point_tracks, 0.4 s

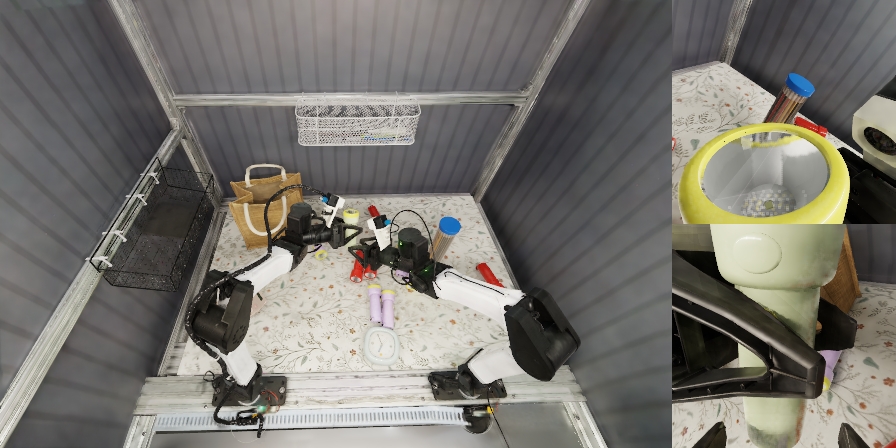R 67 67 831, -80 -22 56, 60 -32 73, 58. L 59 13 828, 94 -14 30, 33 34 -88, 34. Camera 903, -1 -62 -78
0: (394.2, 257.6, 0.763)
1: (350.7, 251.1, 0.802)
2: (364.7, 241.4, 0.859)
10: (317.4, 234.2, 0.792)
11: (359.2, 231.5, 0.805)
12: (352.2, 225.1, 0.852)

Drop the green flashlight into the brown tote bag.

0: (409.6, 271.9, 0.741)
1: (365.0, 269.2, 0.788)
2: (376.4, 257.6, 0.837)
10: (303.3, 217.7, 0.753)
11: (342.8, 211.1, 0.798)
12: (339.4, 209.3, 0.815)
